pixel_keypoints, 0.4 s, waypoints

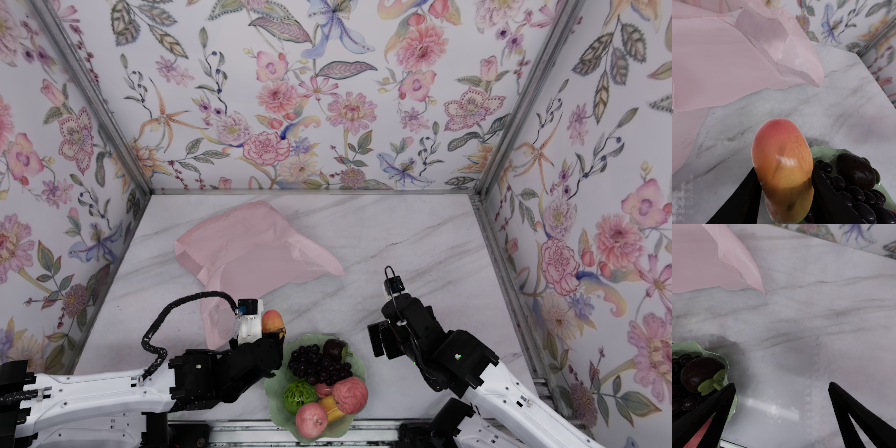R 126 213 766, -15 -1 99, 95 -26 14, 94. L -140 241 790, 27 -22 94, 95 -10 -29, 41. Camera 884, 1 -64 -77

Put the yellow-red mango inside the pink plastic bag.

R537737357498756357552717376 L425665602440609595421627579
